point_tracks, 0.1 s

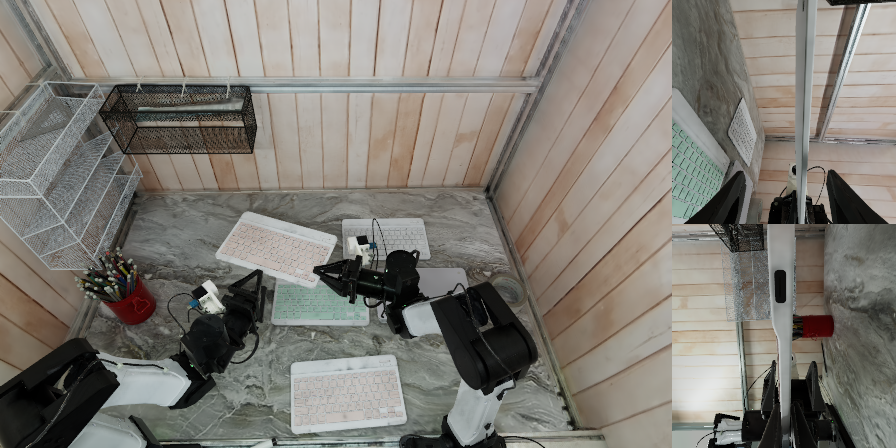R -37 104 845, -96 -20 18, 1 65 76, 5. L -167 128 842, 34 -69 64, 3 -67 -74, 60. Camera 908, 0 -63 -78
0: (373.2, 284.1, 0.823)
1: (319.0, 268.5, 0.835)
2: (319.5, 274.8, 0.854)
10: (231.0, 330.8, 0.765)
11: (257.0, 272.4, 0.813)
12: (261.2, 292.8, 0.872)

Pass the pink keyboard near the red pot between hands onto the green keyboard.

0: (373.2, 284.1, 0.823)
1: (319.1, 269.2, 0.837)
2: (319.5, 274.2, 0.852)
10: (234.1, 322.6, 0.768)
11: (259.1, 263.8, 0.808)
12: (264.7, 283.8, 0.870)
